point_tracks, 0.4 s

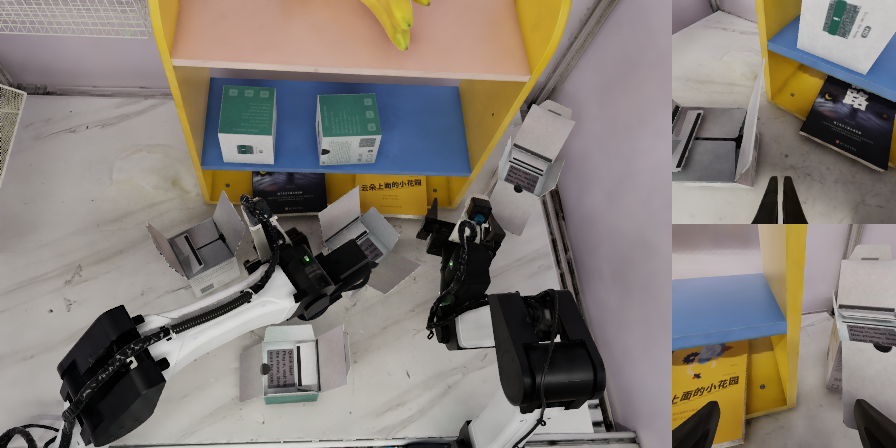R 229 -24 971, 18 -78 59, 97 23 0, 94. L -124 24 865, -49 -46 75, 85 -46 27, 0. Camera 950, 8 -42 -90
0: (458.2, 265.4, 0.900)
1: (430.8, 204.0, 0.971)
2: (491.4, 218.0, 0.971)
10: (291.5, 277.5, 0.776)
11: (265.7, 235.6, 0.868)
12: (254.9, 241.3, 0.863)

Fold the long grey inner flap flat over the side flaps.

0: (458.2, 265.4, 0.900)
1: (430.8, 203.9, 0.971)
2: (491.4, 218.0, 0.971)
10: (269.0, 263.3, 0.778)
11: (245.0, 223.5, 0.870)
12: (233.9, 228.8, 0.864)
